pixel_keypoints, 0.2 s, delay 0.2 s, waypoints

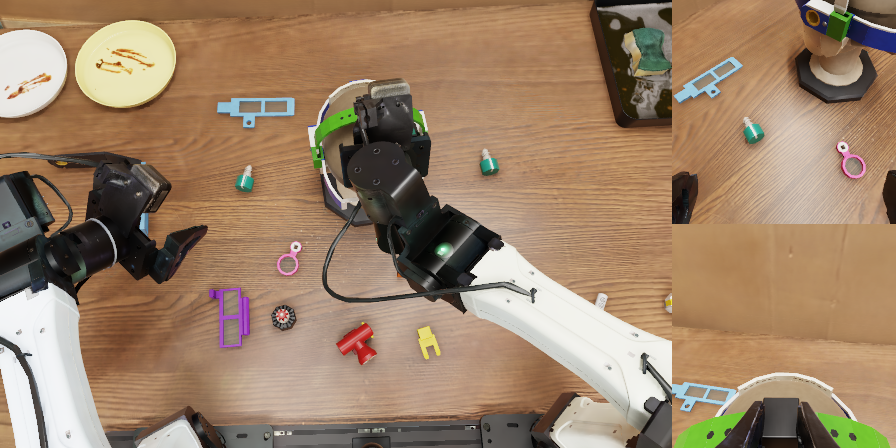R 45 -140 700, -13 -80 58, 99 -15 2, 17. L -207 -18 715, 57 -38 73, 73 64 -24, 89. Camera 888, -3 -33 -94

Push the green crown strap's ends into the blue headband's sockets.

R557443482529331482546328482 L254537500365518501312441499
